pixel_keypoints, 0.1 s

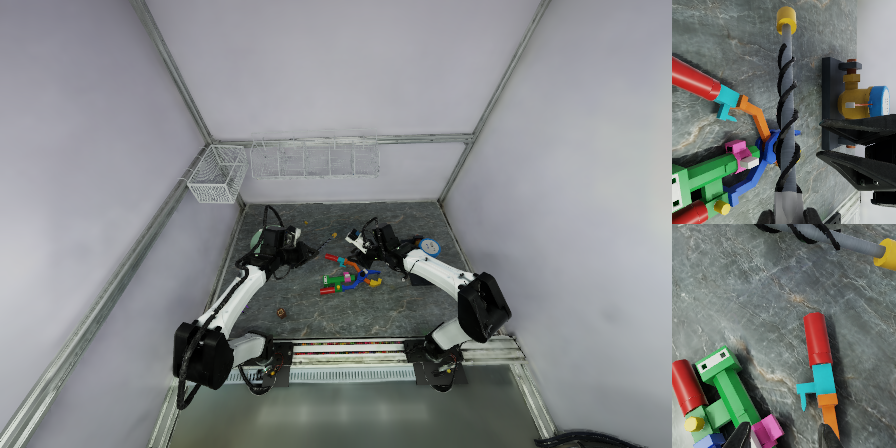R 65 127 842, -72 18 67, 45 -62 64, 32. L -81 114 793, 73 3 68, 60 -51 -62, 13. Camera 889, -1 -62 -78

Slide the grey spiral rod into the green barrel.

R539553519514574515518554522 L450548494480543498477546488
